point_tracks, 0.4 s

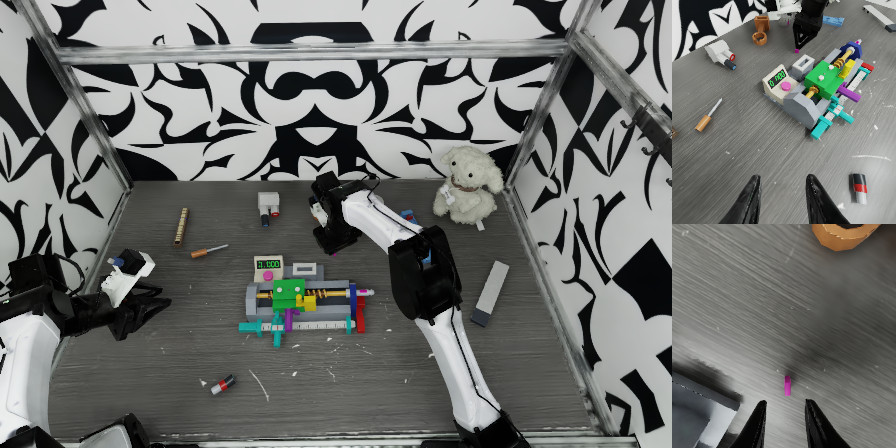R -5 58 1018, -10 45 89, 85 -42 31, 27. L -331 138 749, 60 -6 80, 67 58 -47, 29. Camera 861, 0 -64 -77
0: (339.3, 225.9, 0.911)
1: (326.1, 250.9, 1.011)
2: (341.9, 242.8, 1.025)
10: (89.0, 312.7, 0.654)
11: (165.4, 306.3, 0.738)
12: (153.0, 288.9, 0.761)

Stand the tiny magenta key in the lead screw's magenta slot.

0: (338.5, 230.2, 0.932)
1: (326.2, 254.5, 1.031)
2: (341.8, 246.7, 1.045)
10: (89.0, 312.7, 0.654)
11: (165.5, 306.5, 0.738)
12: (153.0, 288.8, 0.761)
